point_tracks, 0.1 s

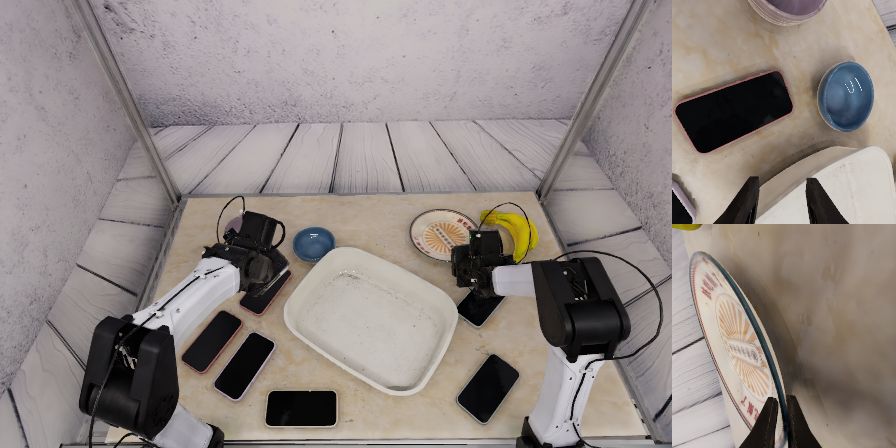R 320 96 1049, -7 -8 99, 9 99 9, 5. L -148 111 912, 10 18 98, 71 -70 6, 33. Camera 885, -2 -66 -75
0: (475.5, 268.7, 0.930)
1: (456.1, 255.4, 1.048)
2: (456.8, 264.6, 1.050)
10: (256.7, 268.5, 0.794)
11: (280.1, 263.8, 0.913)
12: (263.8, 280.0, 0.910)

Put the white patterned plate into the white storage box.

0: (478.7, 266.8, 0.911)
1: (458.4, 251.3, 1.028)
2: (458.7, 258.7, 1.031)
10: (256.7, 268.4, 0.794)
11: (279.9, 263.9, 0.913)
12: (263.9, 279.7, 0.910)
